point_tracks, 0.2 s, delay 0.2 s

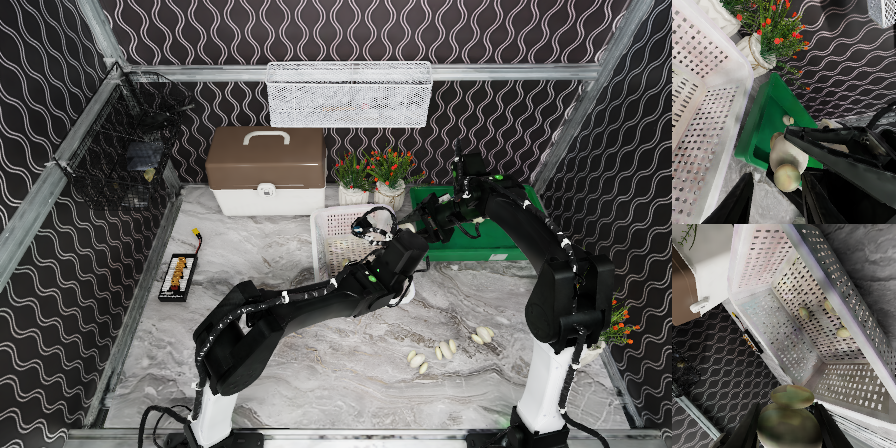R 167 11 885, -73 31 61, 51 84 18, 39. L 152 33 863, 30 -43 85, 54 -66 -52, 37. Camera 884, 0 -63 -78
0: (454.9, 211.8, 0.811)
1: (401.6, 218.3, 0.880)
2: (413.6, 239.4, 0.890)
10: (394.2, 266.3, 0.760)
11: (411.3, 230.2, 0.848)
12: (395.3, 246.4, 0.878)

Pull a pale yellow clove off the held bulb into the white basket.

0: (454.9, 211.8, 0.811)
1: (402.3, 219.6, 0.881)
2: (412.9, 238.2, 0.890)
10: (394.8, 264.5, 0.761)
11: (413.4, 228.4, 0.845)
12: (397.1, 244.6, 0.877)
